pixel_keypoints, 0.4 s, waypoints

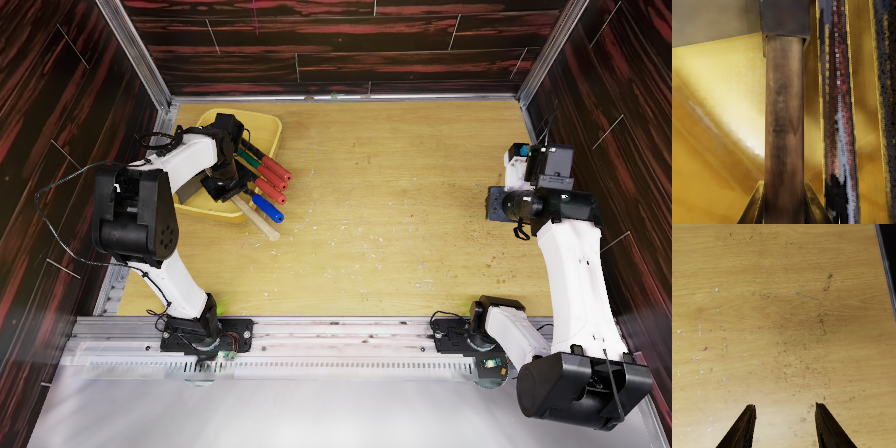R 345 -44 757, 6 -9 99, 100 7 -6, 39. L -270 -76 920, -14 32 94, 76 -57 31, 24. Camera 829, -2 -48 -88

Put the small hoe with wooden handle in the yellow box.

R688473500647468500678471500 L389424498406446501387465496
